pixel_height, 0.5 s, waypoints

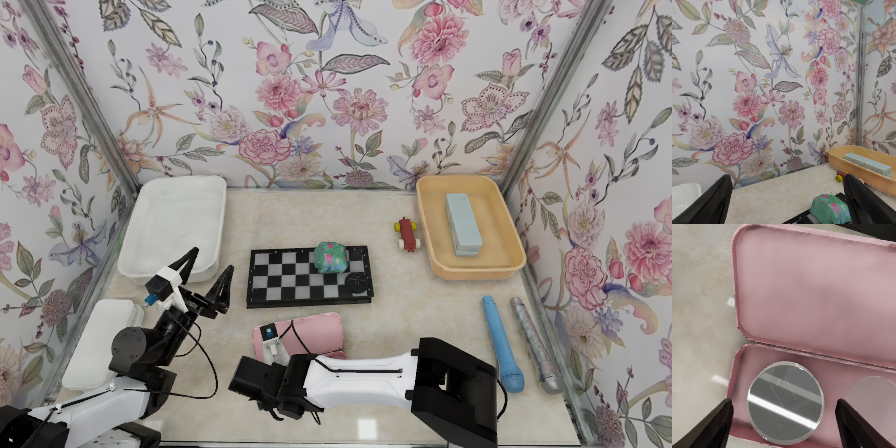R -101 842 286, -19 87 46, 92 0 38, 76. L -228 622 422, 44 -37 82, 88 -1 -47, 82. Camera 898, 1 77 64, 100 -1 0

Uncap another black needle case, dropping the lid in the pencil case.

R283379039499500499501 L211263276500500500499
